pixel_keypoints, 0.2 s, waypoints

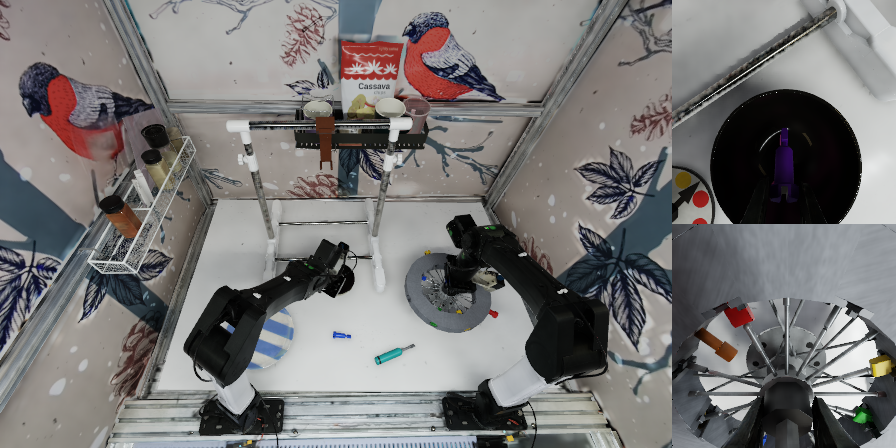R 329 180 845, -3 62 78, -14 77 -62, 32. L -9 176 914, 26 22 94, 84 43 -33, 18. Camera 894, 1 -63 -77

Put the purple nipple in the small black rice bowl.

R629561500614588489613597512 L485582501500588504494583498
